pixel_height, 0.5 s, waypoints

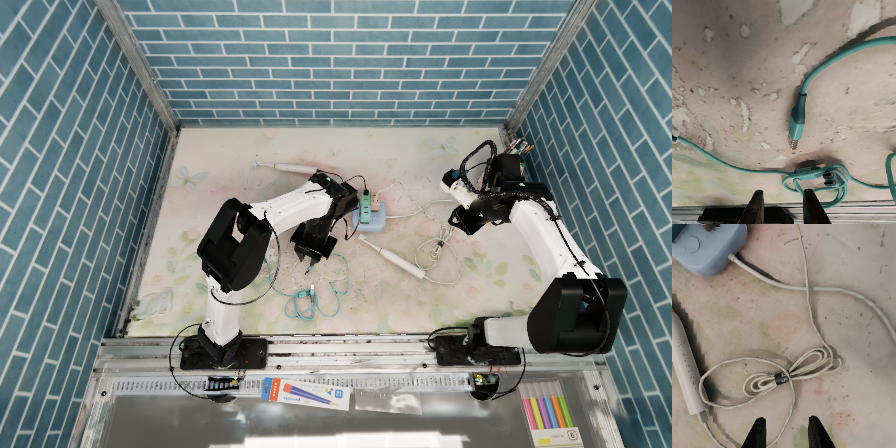R 309 784 457, -26 91 33, 79 0 62, 25. L -63 858 375, -23 95 -20, 90 13 -41, 24. Camera 930, 1 87 49, 100 -1 0

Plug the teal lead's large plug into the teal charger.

R456219146500500500499 L308262071501516501501
